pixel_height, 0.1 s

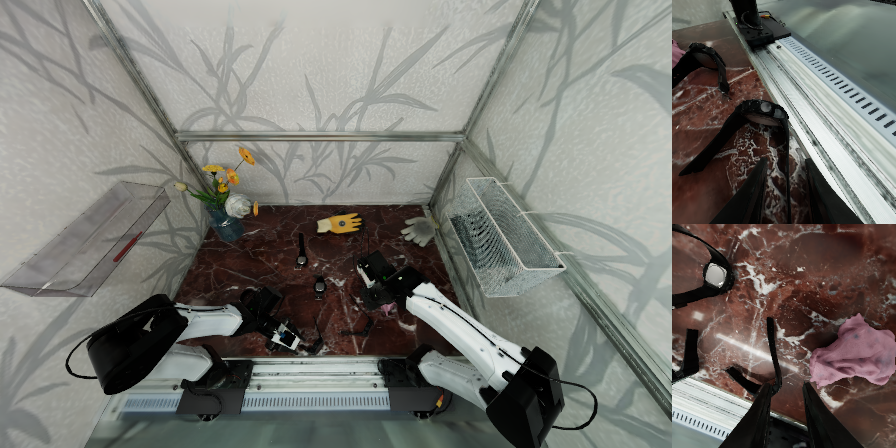R 115 674 251, -14 96 24, 90 2 43, 31. L -128 777 130, 76 55 -35, -45 6 -89, 36. Camera 800, 0 77 64, 100 0 0

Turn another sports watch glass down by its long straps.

R371297127500500500501 L298345023500500500497
